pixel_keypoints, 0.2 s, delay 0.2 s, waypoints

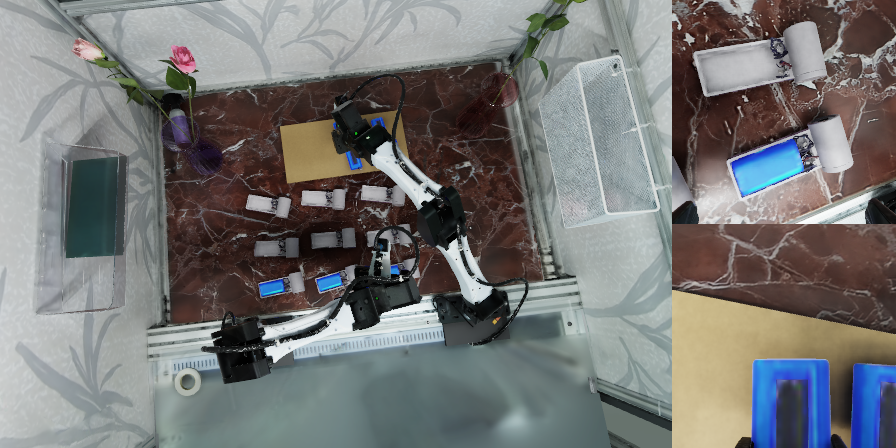R 25 -263 1112, -23 -29 93, 93 -34 12, 37. L 130 124 967, 29 -27 92, 96 6 -29, 86. Camera 1103, 0 -16 -99

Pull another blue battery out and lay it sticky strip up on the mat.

R514376515503370516508366511 L546609511567581526524584508
